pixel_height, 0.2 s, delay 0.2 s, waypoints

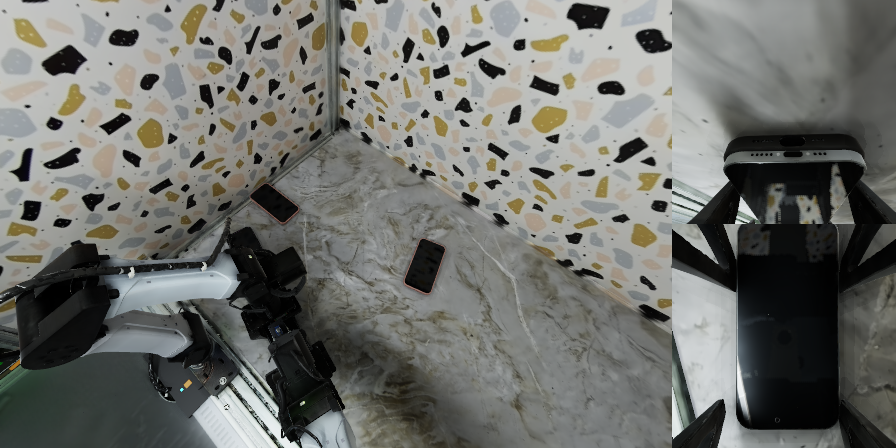R -83 742 88, -24 90 36, 85 1 53, 80. L -133 748 173, 14 97 -22, 85 -1 52, 74. Camera 769, 0 86 51, 100 0 0

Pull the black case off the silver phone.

R298361025502501501495 L280327010500501500487
